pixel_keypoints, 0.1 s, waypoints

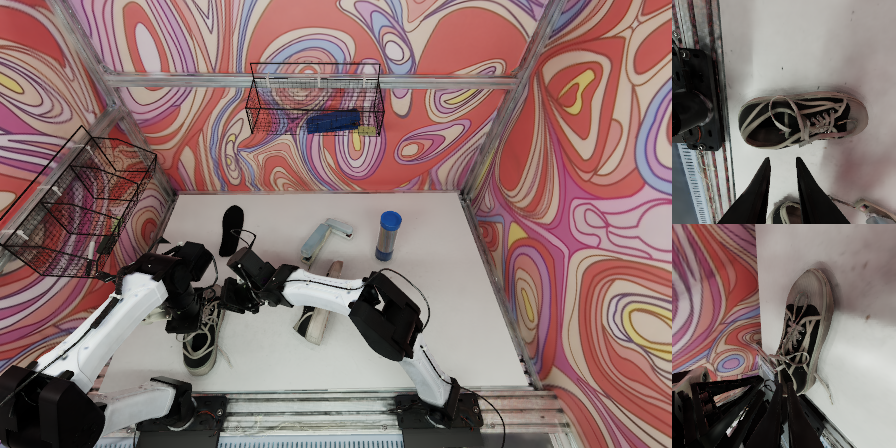R -292 209 792, -78 41 47, 62 45 65, 4. L -349 244 755, -15 64 75, -12 -77 63, 25. Camera 873, 0 -63 -78

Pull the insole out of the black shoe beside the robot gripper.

R417599493383619497389621491 L348616499360634502357665496
